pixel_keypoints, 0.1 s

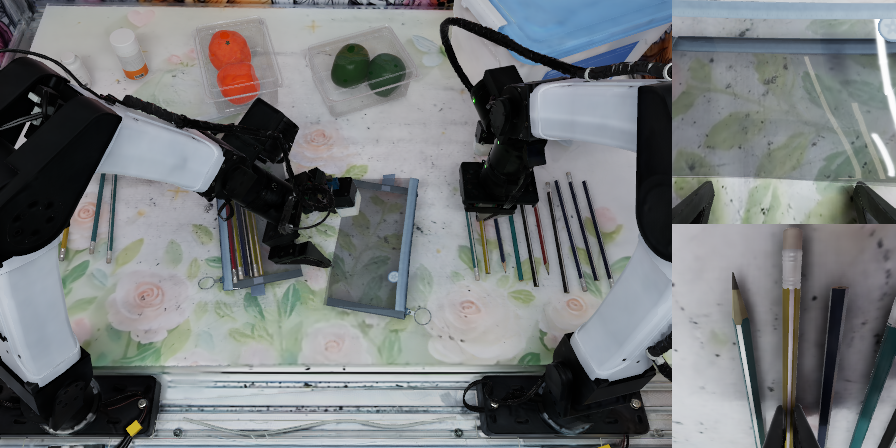R 224 -16 803, -2 48 88, 100 3 0, 6. L -13 16 780, 67 45 59, -15 86 -48, 89. Camera 704, 2 -48 -88

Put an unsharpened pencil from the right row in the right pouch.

R675408474640479475653479476 L431458501485567499497467502
